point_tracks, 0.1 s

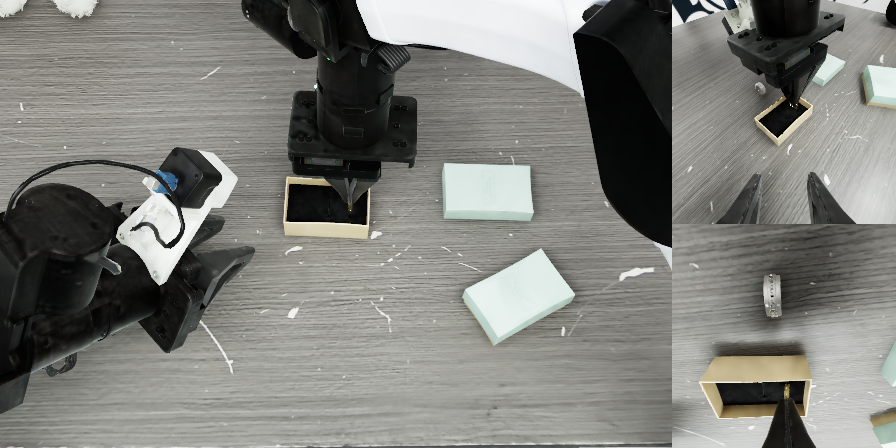R 13 -32 793, -1 56 83, 100 6 -2, 2. L -89 15 716, 63 -29 72, 68 66 -33, 31. Camera 733, 2 -46 -89
0: (354.7, 97.1, 0.693)
1: (338.1, 187.6, 0.793)
2: (363.0, 189.0, 0.793)
10: (101.1, 295.9, 0.630)
11: (245.0, 264.9, 0.707)
12: (204.3, 222.1, 0.724)

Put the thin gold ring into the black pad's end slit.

0: (355.2, 100.9, 0.697)
1: (340.1, 191.1, 0.797)
2: (362.5, 192.5, 0.796)
10: (101.2, 295.6, 0.630)
11: (245.3, 265.2, 0.707)
12: (204.0, 221.8, 0.724)
